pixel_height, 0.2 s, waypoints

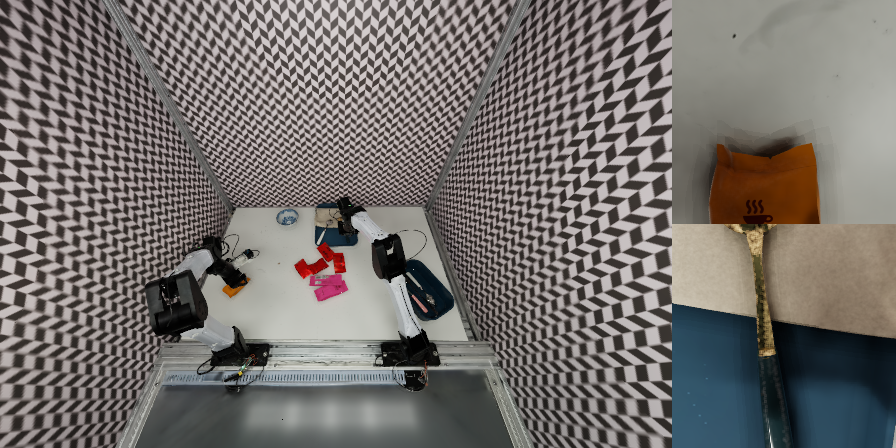R 46 846 640, -4 93 36, 99 0 13, 33. L -429 841 393, 15 98 14, 73 -1 -68, 78. Camera 899, -1 78 63, 100 1 0

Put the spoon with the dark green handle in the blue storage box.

R347231047501495500501 L240277058500500500501
